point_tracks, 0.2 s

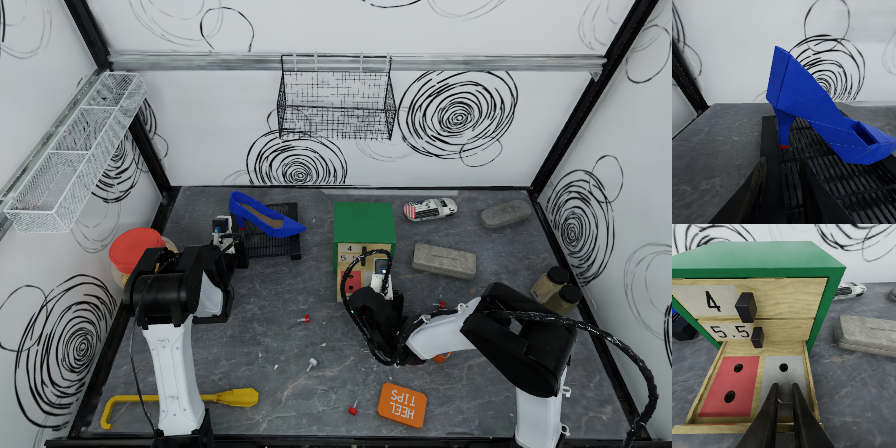R 98 148 923, 2 -42 91, 100 2 -1, 16. L -267 30 1007, 4 -65 76, 100 4 -2, 35. Camera 861, 1 -64 -76
0: (381.0, 317.1, 0.814)
1: (369.2, 285.0, 0.923)
2: (384.0, 285.4, 0.923)
10: (222.6, 268.8, 0.916)
11: (245.1, 235.7, 1.007)
12: (224.3, 234.9, 1.008)

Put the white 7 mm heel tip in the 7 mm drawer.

0: (381.0, 317.1, 0.814)
1: (366.9, 284.9, 0.923)
2: (386.2, 285.4, 0.923)
10: (222.7, 268.8, 0.916)
11: (245.3, 235.8, 1.007)
12: (224.2, 234.9, 1.008)
